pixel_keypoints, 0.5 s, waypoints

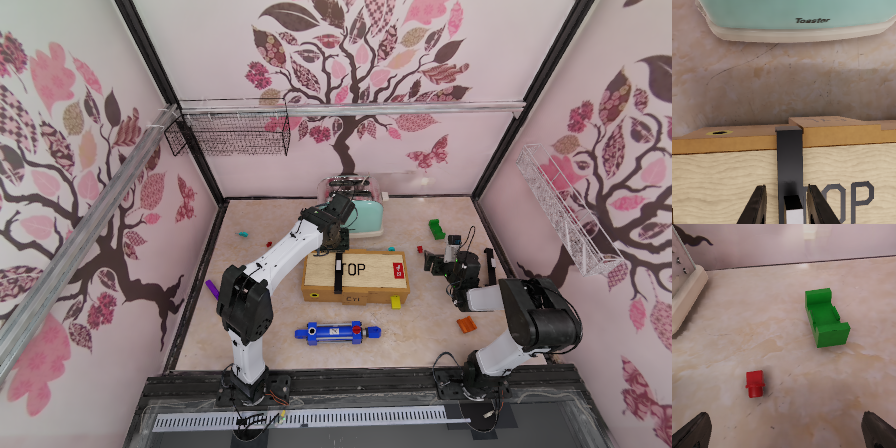R 366 105 963, -6 -44 90, 100 2 8, 92. L -2 70 868, 12 29 95, 99 -4 -12, 24. Camera 888, -1 -64 -77

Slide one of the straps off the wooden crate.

R617574500 L499527483506546483495547478
